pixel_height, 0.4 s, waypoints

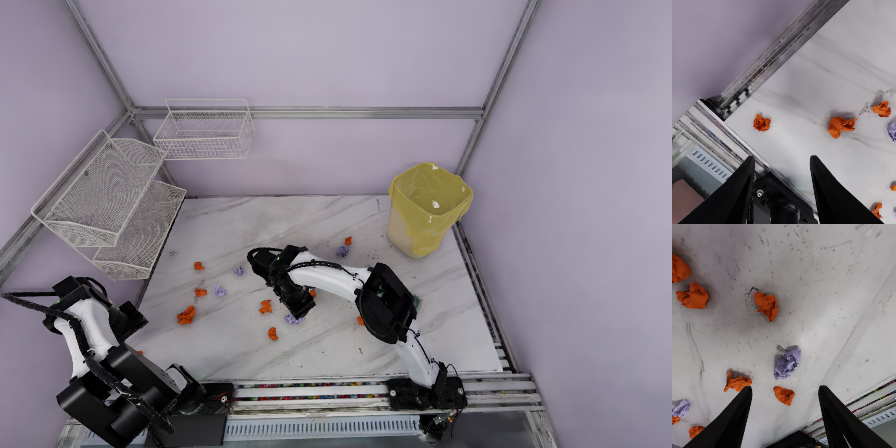R -105 816 354, -1 100 4, 67 3 -74, 65. L -525 777 258, -15 98 13, 65 0 76, 52. Camera 897, 1 78 63, 100 -2 0

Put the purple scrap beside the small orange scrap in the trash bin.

R293311063495502499501 L131332120500500500501
